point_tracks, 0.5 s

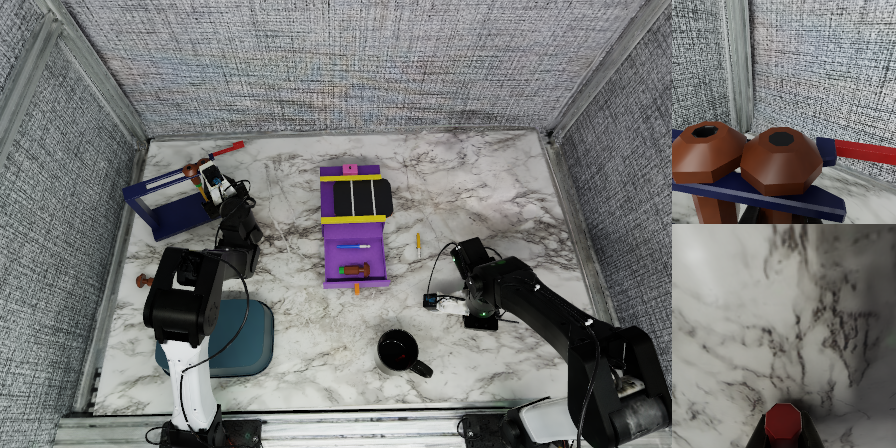R 314 205 899, 18 46 87, 14 -89 44, 15. L -293 -114 931, -56 -75 34, 83 -52 23, 20. Camera 914, 0 -44 -90
0: (483.2, 299.7, 0.794)
1: (475.6, 323.1, 0.891)
2: (475.5, 307.7, 0.907)
10: (234.8, 213.2, 0.889)
11: (217.9, 170.8, 0.935)
12: (202.5, 179.1, 0.926)

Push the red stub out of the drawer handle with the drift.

0: (483.2, 299.7, 0.794)
1: (475.6, 319.7, 0.895)
2: (475.5, 310.9, 0.903)
10: (232.2, 213.5, 0.885)
11: (211.0, 174.1, 0.931)
12: (203.3, 178.4, 0.926)
